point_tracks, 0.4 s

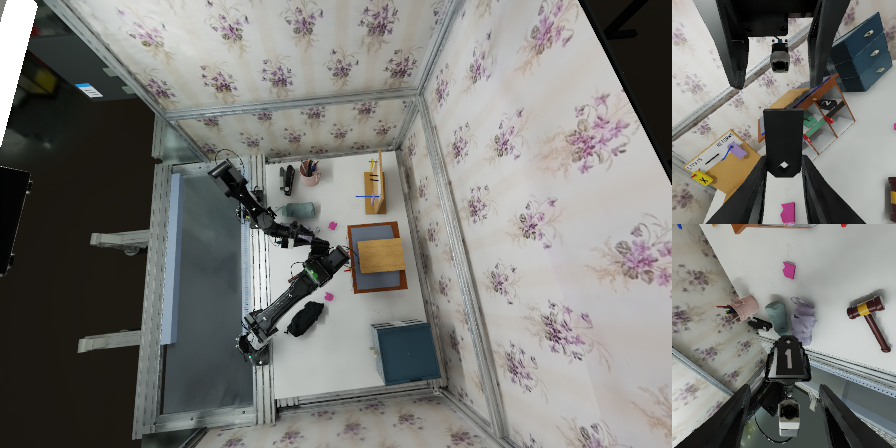R -81 91 1029, -23 -38 90, -20 92 34, 66. L -106 63 1109, 96 25 -12, -19 92 34, 33. Camera 1279, 0 -27 -96
0: (320.4, 263.8, 0.921)
1: (316.8, 237.7, 1.014)
2: (313.0, 257.5, 1.044)
10: (283.3, 231.8, 1.124)
11: (309.4, 244.9, 1.119)
12: (311.5, 233.3, 1.100)

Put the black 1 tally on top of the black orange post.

0: (319.5, 263.3, 0.925)
1: (316.3, 237.2, 1.018)
2: (312.6, 257.1, 1.048)
10: (283.2, 231.8, 1.123)
11: (309.4, 243.8, 1.114)
12: (311.1, 234.6, 1.100)
